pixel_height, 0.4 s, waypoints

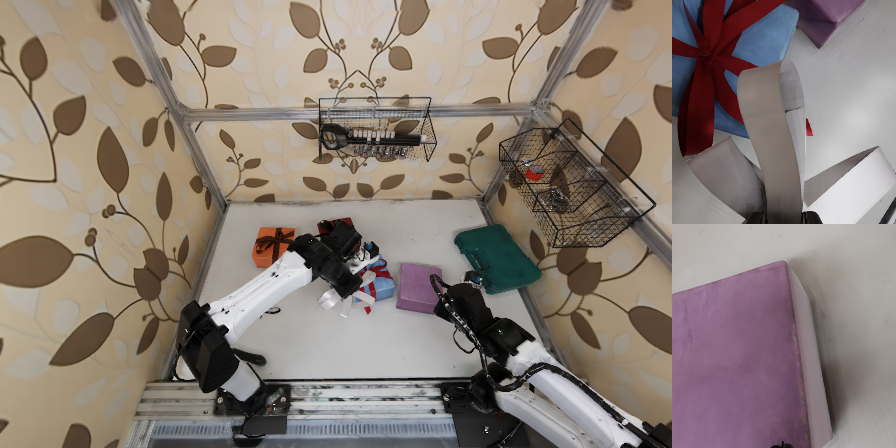R 301 775 343, -2 71 71, 90 33 -30, 0. L 31 687 349, 40 91 13, 55 -12 -83, 18. Camera 885, -2 77 63, 100 2 0

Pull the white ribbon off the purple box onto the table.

R446294145508500504500 L333284190502504497496
